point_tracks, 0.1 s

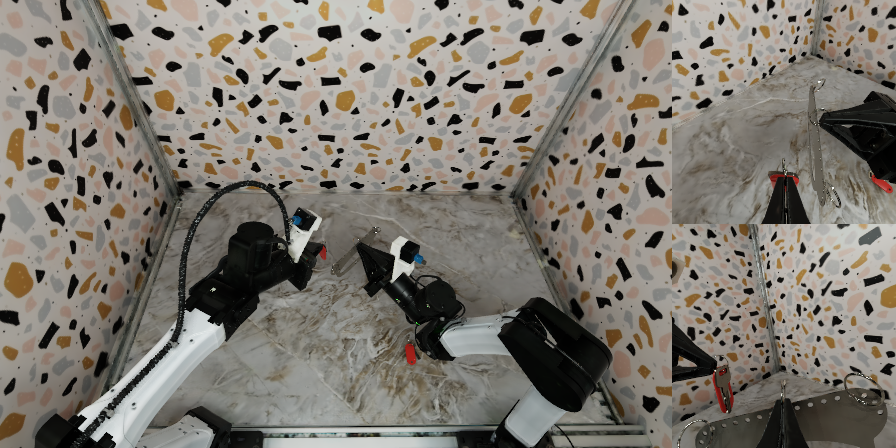R 57 53 770, -68 -71 19, 65 -45 62, 2. L -38 49 732, 63 -27 73, 73 53 -43, 2. Camera 875, 2 -64 -77
0: (402.3, 290.4, 0.747)
1: (359.3, 251.3, 0.763)
2: (365.4, 246.3, 0.776)
10: (272.7, 269.2, 0.644)
11: (321.3, 251.3, 0.727)
12: (313.6, 245.1, 0.737)

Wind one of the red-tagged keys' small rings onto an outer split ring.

0: (402.3, 290.8, 0.747)
1: (359.4, 251.7, 0.765)
2: (365.1, 247.1, 0.777)
10: (272.6, 269.1, 0.644)
11: (320.9, 250.9, 0.727)
12: (314.0, 245.4, 0.736)
